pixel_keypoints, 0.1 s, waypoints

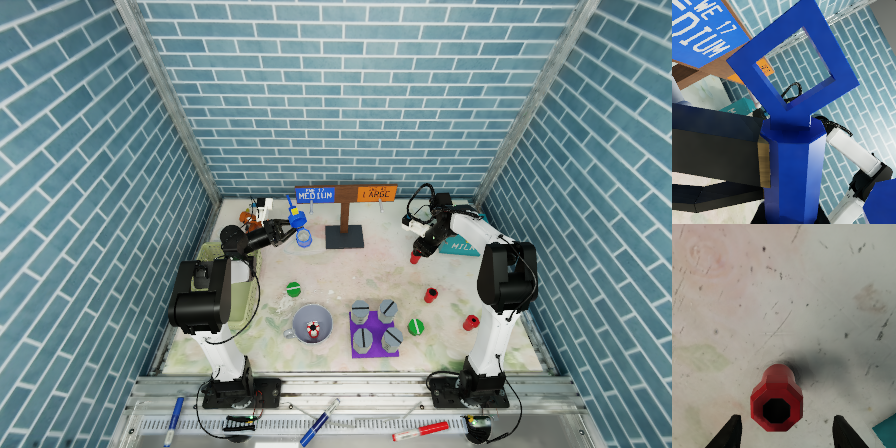R 298 86 979, -20 46 86, 66 -59 47, 54. L -116 1 823, 92 -36 16, 8 -23 -97, 23. Camera 883, 1 -64 -77

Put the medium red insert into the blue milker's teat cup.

R598520516575553512586531516 L423523500461499514462502487
